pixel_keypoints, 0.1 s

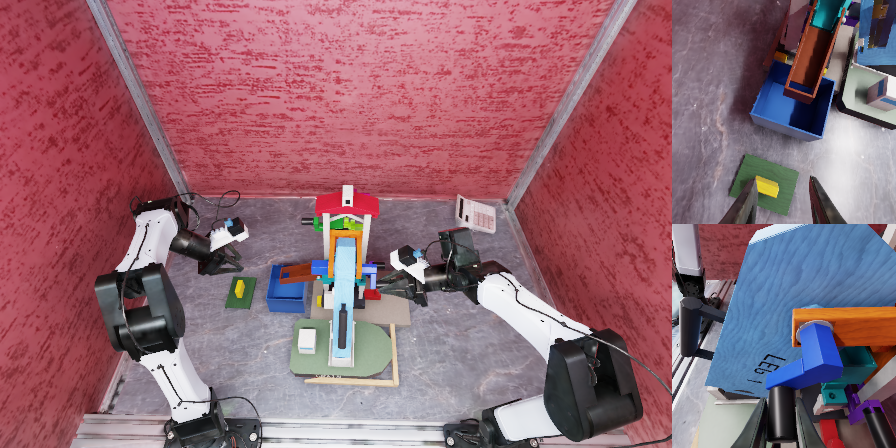R 112 141 785, -93 20 31, 5 -75 65, 19. L -251 98 864, 65 40 64, 29 65 -70, 38. Camera 898, 1 -65 -76

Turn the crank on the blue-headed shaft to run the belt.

R603581489550602488549583483 L355536496400574502398550494
